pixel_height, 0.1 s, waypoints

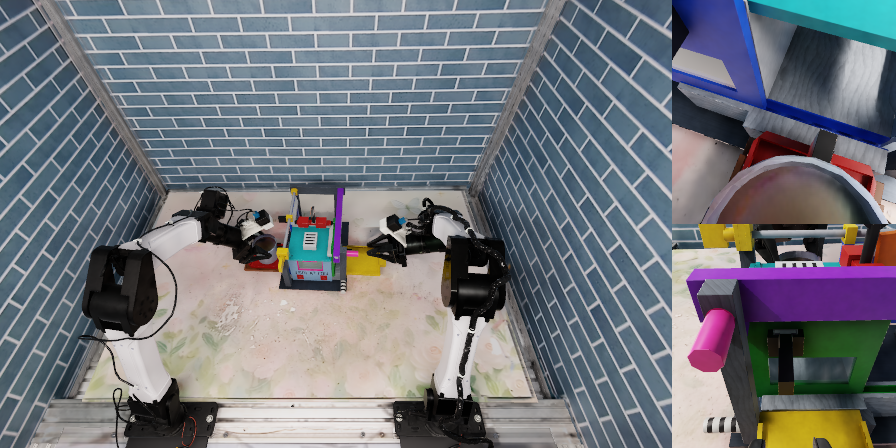R 87 734 503, -96 26 5, 5 0 100, 24. L -221 775 544, 68 71 20, 29 0 -96, 68. Camera 875, -1 78 63, 100 2 0

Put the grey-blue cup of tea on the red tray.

R372249141499500500499 L264246100500500501520
